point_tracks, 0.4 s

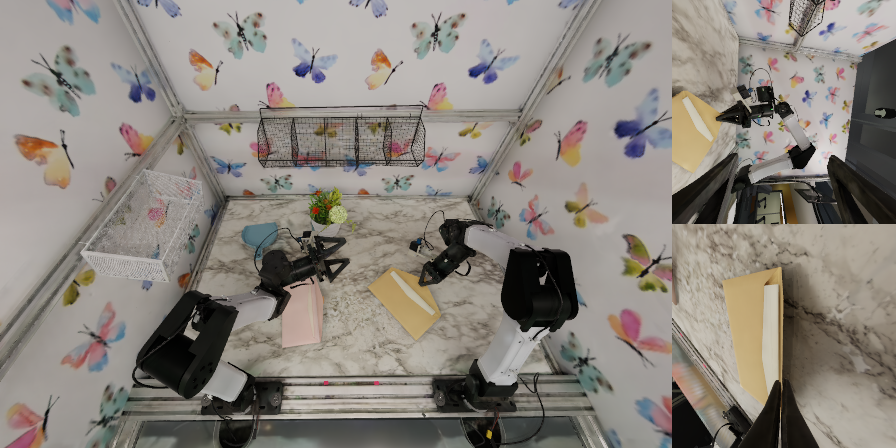R 288 192 798, -44 69 57, 70 -13 70, 0. L 17 79 662, 93 -34 16, -12 -67 -73, 89. Camera 796, 0 -63 -77
0: (448.6, 259.8, 0.730)
1: (421.5, 282.9, 0.791)
2: (424.3, 281.0, 0.806)
10: (300.6, 269.0, 0.642)
11: (339.9, 240.3, 0.622)
12: (344.1, 263.8, 0.701)

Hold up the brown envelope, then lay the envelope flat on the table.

0: (448.8, 259.9, 0.730)
1: (421.8, 283.1, 0.790)
2: (424.5, 281.3, 0.804)
10: (300.6, 269.0, 0.642)
11: (339.9, 240.3, 0.622)
12: (344.1, 263.7, 0.701)
